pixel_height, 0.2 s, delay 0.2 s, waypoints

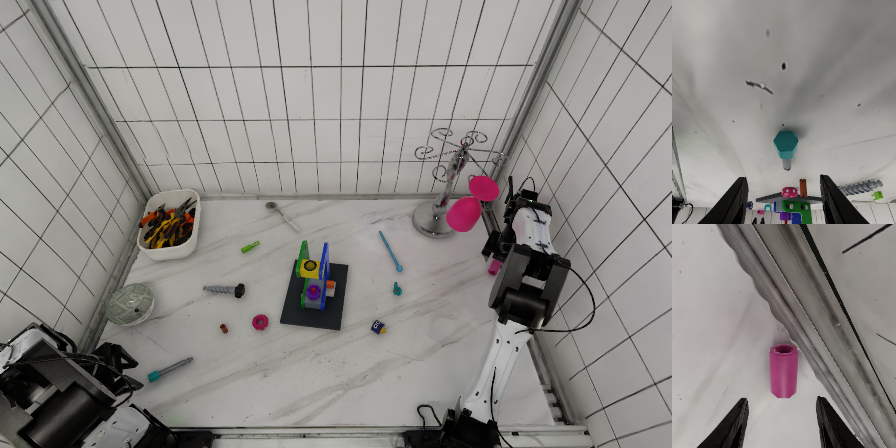R 448 838 570, 9 99 12, 83 0 -55, 52. L -462 831 264, 38 90 20, -48 1 88, 50. Camera 893, -1 76 65, 100 1 0

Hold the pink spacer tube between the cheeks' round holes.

R497263039503500499501 L134375062500500499499
